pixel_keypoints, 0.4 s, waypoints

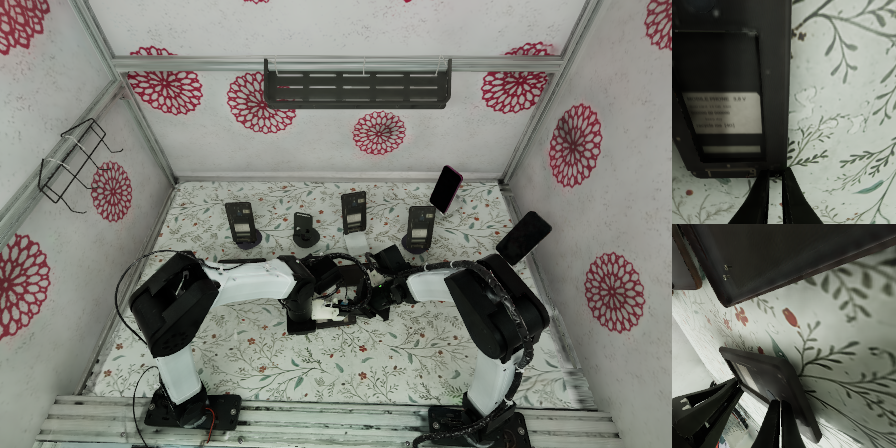R 39 222 909, -68 45 57, 70 63 34, 0. L -84 256 887, -1 63 78, 12 77 -62, 10. Camera 867, -2 -63 -78

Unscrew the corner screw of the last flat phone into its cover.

R551608500512628500521636502 L464619499467657501467646495
